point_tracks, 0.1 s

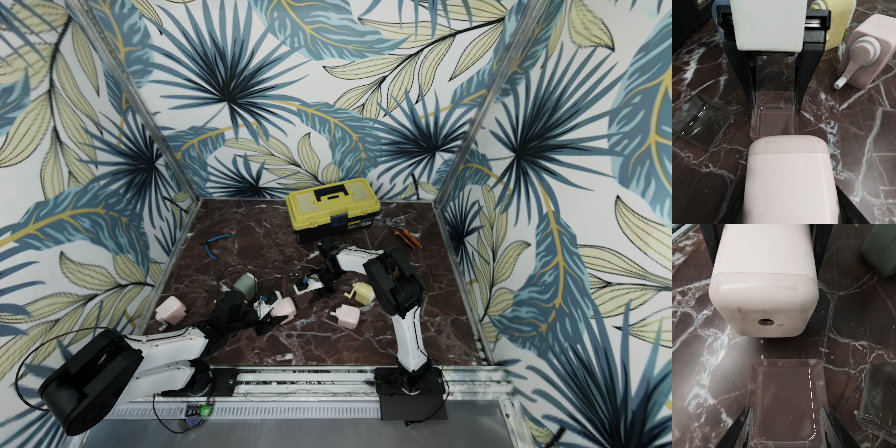R -98 253 899, -65 68 35, -50 -72 48, 47. L -180 283 835, 73 0 68, 49 69 -53, 53. Camera 896, 2 -62 -79
0: (329.9, 274.9, 0.858)
1: (312.5, 303.8, 0.883)
2: (304.0, 287.5, 0.915)
10: (245.4, 319.3, 0.754)
11: (285.3, 320.1, 0.816)
12: (276.9, 300.6, 0.855)

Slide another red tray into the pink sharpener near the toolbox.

0: (330.3, 277.7, 0.856)
1: (312.4, 306.8, 0.878)
2: (304.8, 292.2, 0.909)
10: (245.2, 319.9, 0.756)
11: (284.7, 319.0, 0.821)
12: (276.8, 301.6, 0.856)
